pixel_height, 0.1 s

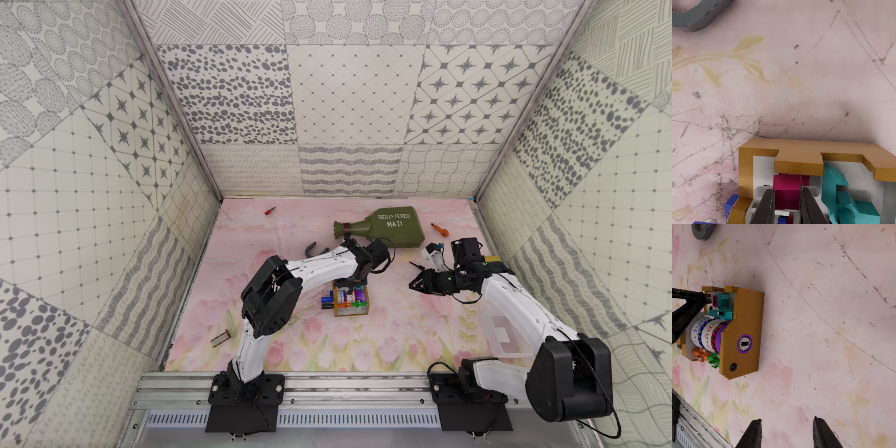R 245 756 378, -60 76 25, 80 58 17, 31. L 31 811 431, -16 92 35, 99 14 9, 16. Camera 882, 0 77 63, 100 0 0

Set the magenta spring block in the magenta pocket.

R416286126500500500499 L345280064498499499484
